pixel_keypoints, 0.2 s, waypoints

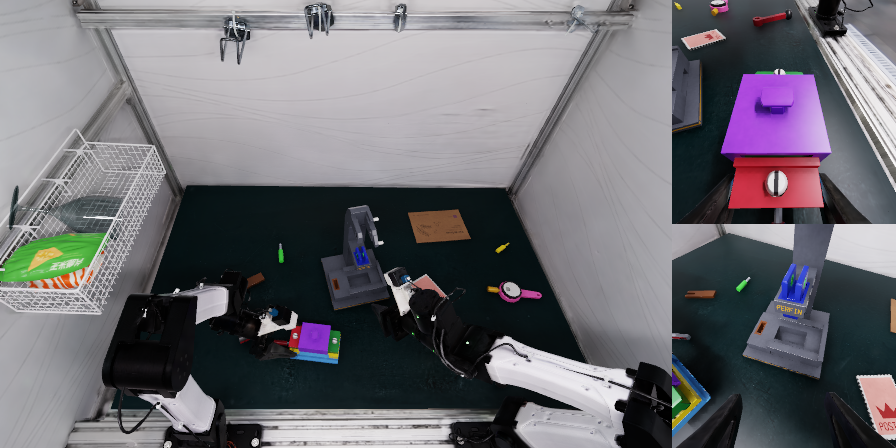R 120 179 814, -45 -22 86, 85 -39 35, 65. L -100 274 833, 86 40 32, -12 76 -64, 66. Camera 877, 1 -64 -77

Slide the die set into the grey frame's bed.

R586651500537628500566603500 L411648501455695506461650495
